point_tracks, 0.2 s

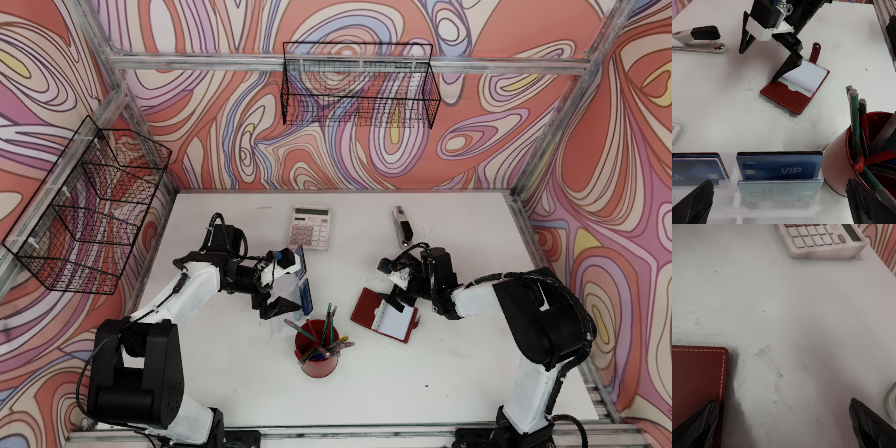R 142 148 987, -59 -4 81, 45 -85 28, 93. L -98 147 834, 80 26 54, 19 75 -63, 93. Camera 891, 1 -63 -77
0: (423.4, 286.8, 0.890)
1: (380.1, 297.9, 0.971)
2: (397.0, 260.6, 1.003)
10: (243.8, 279.5, 0.768)
11: (296.0, 311.0, 0.798)
12: (290.4, 267.9, 0.869)

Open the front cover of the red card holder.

0: (419.2, 285.3, 0.899)
1: (376.3, 295.6, 0.981)
2: (393.3, 258.2, 1.010)
10: (243.9, 279.3, 0.768)
11: (296.0, 311.0, 0.798)
12: (290.4, 267.9, 0.869)
